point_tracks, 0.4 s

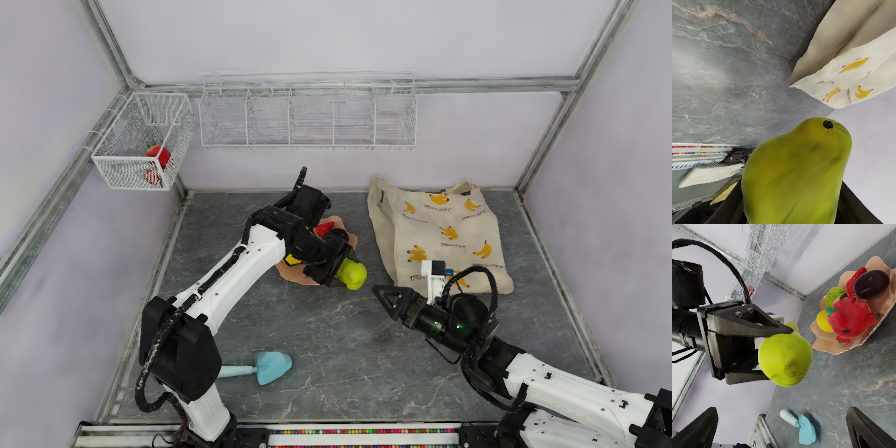R 101 146 748, -79 -40 46, 36 30 88, 92. L 29 107 786, 65 47 60, 51 -85 11, 51. Camera 891, -1 -63 -78
0: (437.0, 324.4, 0.693)
1: (377.3, 290.2, 0.699)
2: (390.3, 297.1, 0.797)
10: (311.5, 249.5, 0.714)
11: (357.2, 258.6, 0.790)
12: (340.9, 286.6, 0.782)

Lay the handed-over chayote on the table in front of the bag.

0: (410.4, 310.7, 0.735)
1: (354.9, 279.0, 0.728)
2: (366.1, 284.8, 0.831)
10: (311.3, 248.8, 0.713)
11: (352.5, 265.8, 0.787)
12: (345.5, 277.8, 0.784)
